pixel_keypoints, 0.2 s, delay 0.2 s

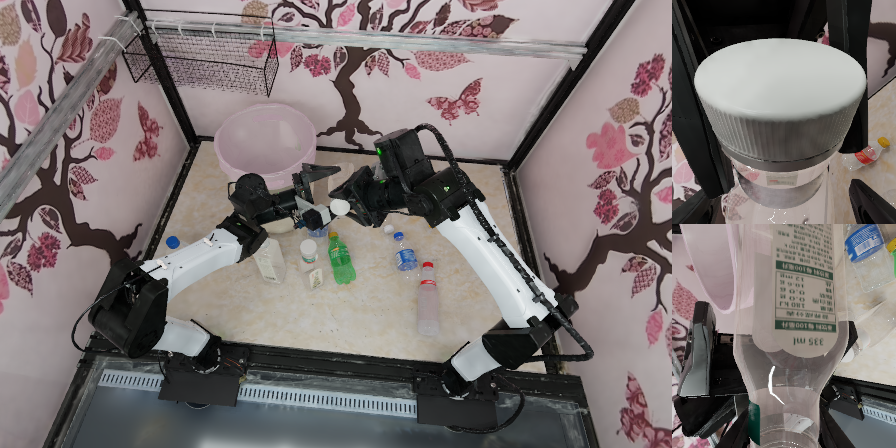R 9 -46 706, -69 6 72, 53 72 45, 39. L 4 -75 759, 96 -28 9, 19 84 51, 84. Camera 935, 2 -54 -84

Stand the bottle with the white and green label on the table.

R552456501502461513507472488 L452470501507465486501428514
